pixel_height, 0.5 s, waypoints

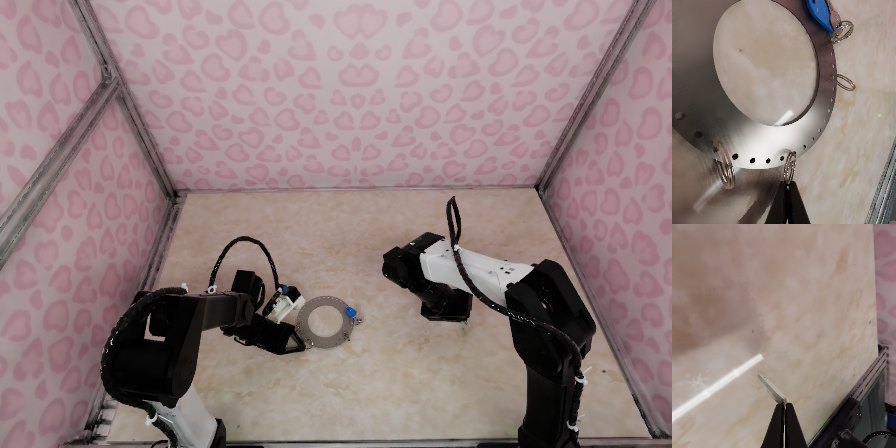R 265 787 394, 61 79 0, 76 -57 -32, 2. L -97 863 358, 70 72 -3, 63 -63 -45, 3. Camera 879, -1 77 64, 100 1 0

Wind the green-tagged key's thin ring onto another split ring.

R439317097503474536498 L300345024504516533497
